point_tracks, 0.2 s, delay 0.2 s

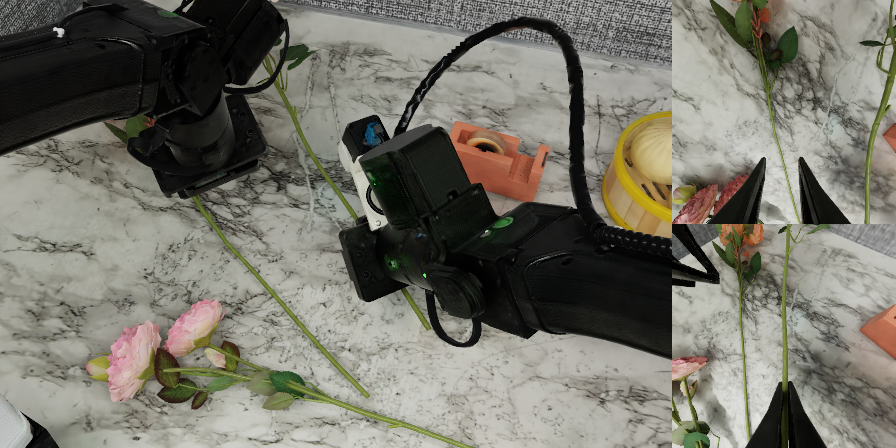R 31 15 748, -33 -6 94, 89 -34 29, 4. L -121 -49 775, -3 28 96, 91 -40 14, 31. Camera 711, 0 -60 -80
0: (422.6, 251.2, 0.635)
1: (357.2, 244.1, 0.745)
2: (379.0, 235.5, 0.752)
10: (198.2, 127.2, 0.659)
11: (238.5, 165.1, 0.778)
12: (191.4, 185.0, 0.771)

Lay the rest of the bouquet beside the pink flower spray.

0: (422.6, 251.2, 0.635)
1: (359.1, 243.5, 0.745)
2: (377.3, 236.3, 0.751)
10: (190.1, 124.9, 0.660)
11: (230.0, 160.4, 0.780)
12: (182.5, 180.3, 0.772)
